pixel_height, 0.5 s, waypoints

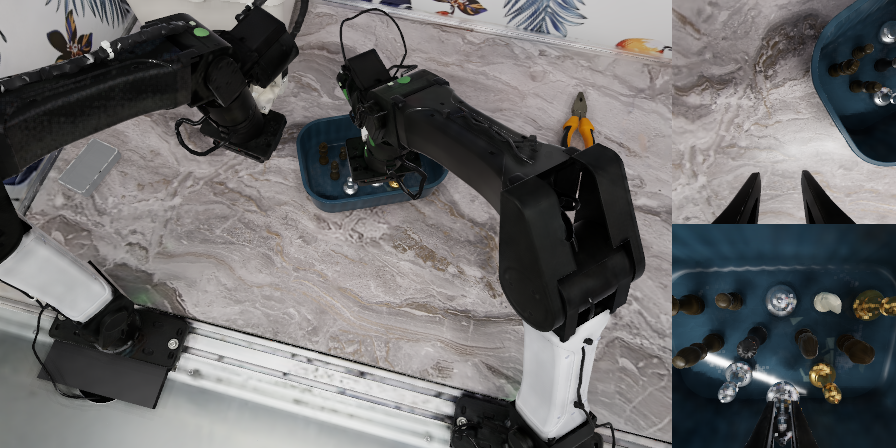R 64 663 381, -3 98 20, 98 -1 18, 12. L -123 599 388, 5 98 20, 92 3 -40, 32. Camera 722, -1 92 40, 100 1 0

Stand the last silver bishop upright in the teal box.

R375175043502500501488 L259146130501501497501
